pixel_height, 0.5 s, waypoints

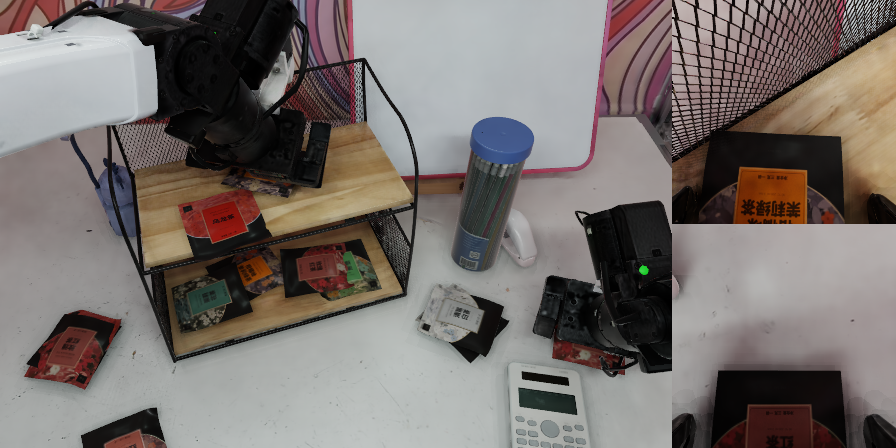R 294 550 374, 18 82 55, 95 0 -31, 93. L -77 392 482, 15 82 54, 96 0 -27, 94. Camera 572, -1 71 70, 100 2 0

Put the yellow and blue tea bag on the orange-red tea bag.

R593321022500500501501 L270161180499500500501
